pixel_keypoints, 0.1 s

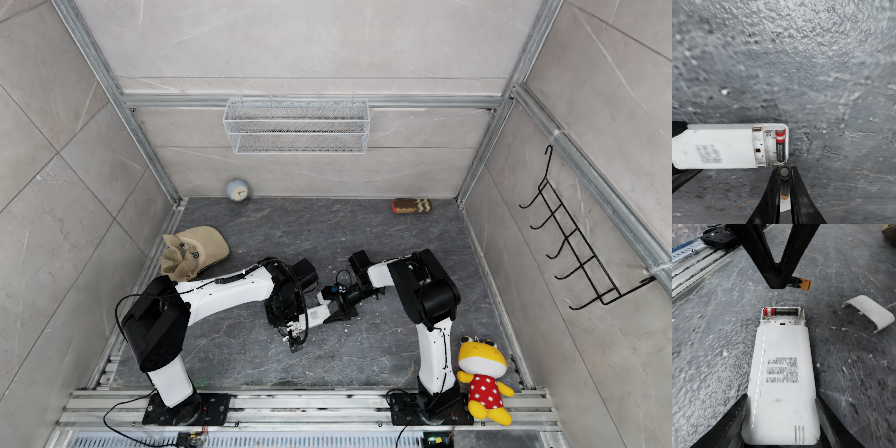R -35 270 917, -82 54 19, -35 -73 59, 53. L -135 273 853, -2 65 76, -94 25 -25, 9. Camera 893, 1 -64 -77

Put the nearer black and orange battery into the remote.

R522605503494649511488622504 L451619518455647520462643516
